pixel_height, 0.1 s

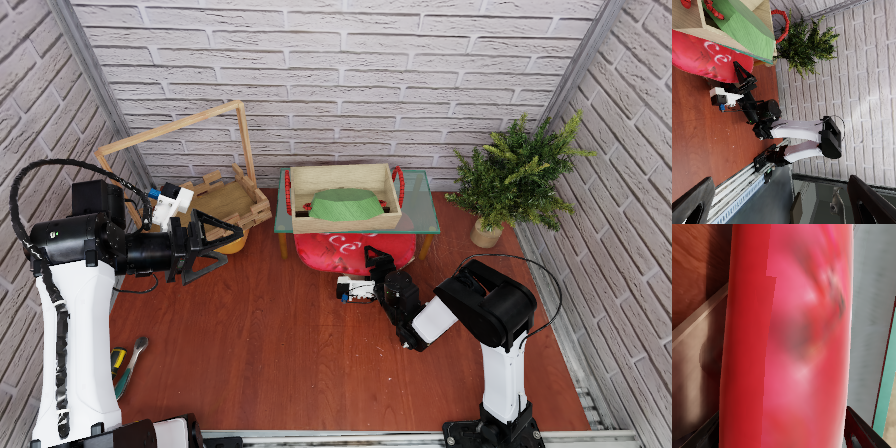R 115 815 549, -32 22 92, -7 -98 20, 76. L -160 505 361, 85 37 38, 43 -90 -10, 94. Camera 883, 3 77 63, 100 -4 0

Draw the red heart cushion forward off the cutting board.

R369261065499499500499 L226247378
